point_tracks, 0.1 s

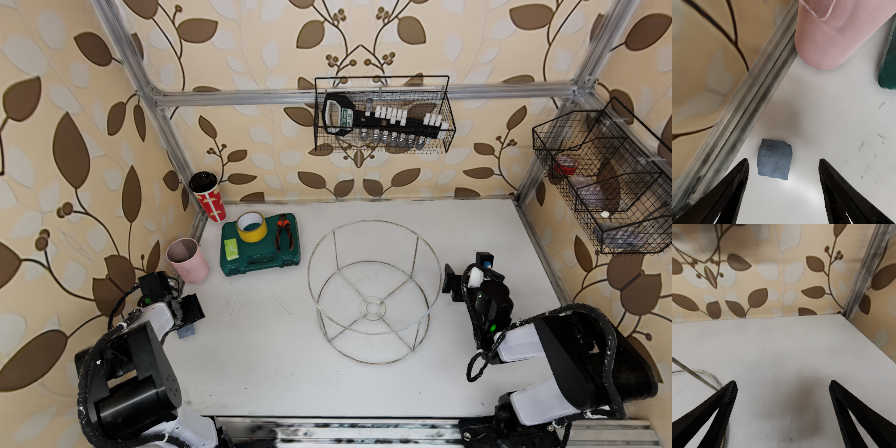R 345 119 890, 5 -58 81, 100 3 -4, 93. L -410 246 904, -20 27 94, 87 -39 30, 67. Camera 879, -4 -66 -75
0: (479.6, 303.9, 0.793)
1: (444.6, 268.0, 0.893)
2: (487.9, 269.7, 0.888)
10: (171.7, 315.2, 0.791)
11: (199.2, 308.2, 0.917)
12: (166.6, 323.6, 0.891)

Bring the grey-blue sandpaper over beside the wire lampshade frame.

0: (479.6, 303.9, 0.793)
1: (444.6, 267.9, 0.893)
2: (487.9, 269.7, 0.888)
10: (168.3, 319.8, 0.779)
11: (198.2, 312.3, 0.904)
12: (164.3, 326.2, 0.881)
